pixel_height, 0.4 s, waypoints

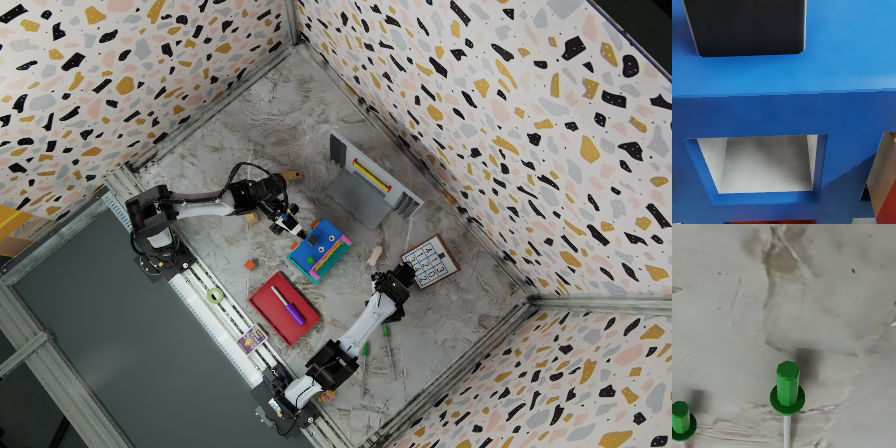R 146 1431 -64, 7 91 -41, 98 1 18, 35. L -92 1361 178, 70 33 -64, -68 1 -74, 0. Camera 1508, 0 99 16, 100 0 0

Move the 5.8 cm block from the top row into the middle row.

R384320077500500500501 L307238143500499502500
